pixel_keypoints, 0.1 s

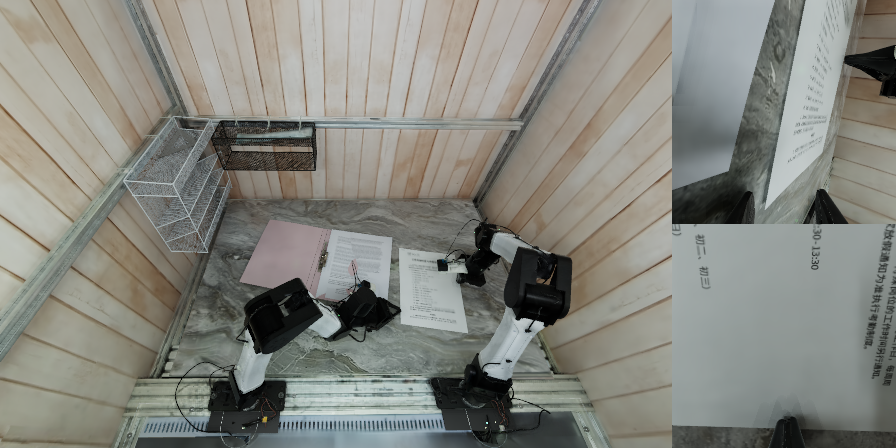R 434 200 959, -14 63 76, 12 -75 65, 0. L 184 283 871, 84 11 53, 45 -68 -57, 37. Camera 876, 1 -65 -76

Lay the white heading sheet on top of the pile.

R642556494626588494625580494 L528637500564625497551640503
